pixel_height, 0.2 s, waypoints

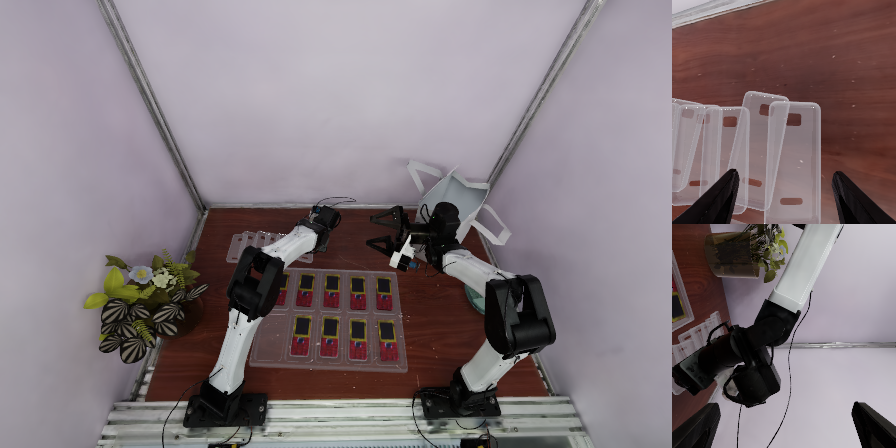R 120 612 495, -100 1 2, -1 -100 2, 94. L -78 832 629, -26 79 56, 96 29 3, 69. Camera 903, 2 76 65, 100 -3 0

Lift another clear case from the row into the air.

R373232290 L307242067499500500501
